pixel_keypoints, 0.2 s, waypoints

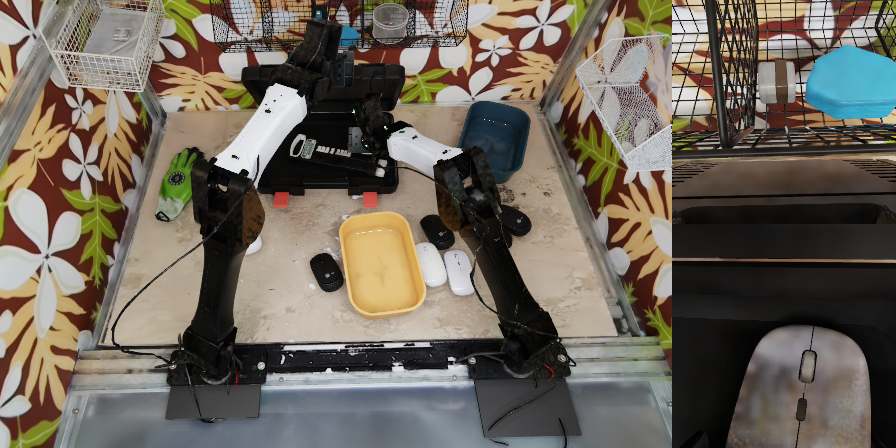R 85 -234 1129, -8 -22 97, 100 -2 7, 72. L -30 -356 897, 3 -53 85, 100 2 -3, 85. Camera 869, -2 -52 -86

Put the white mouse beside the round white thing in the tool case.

R538378503513377502548376504 L483277500512260500461259500
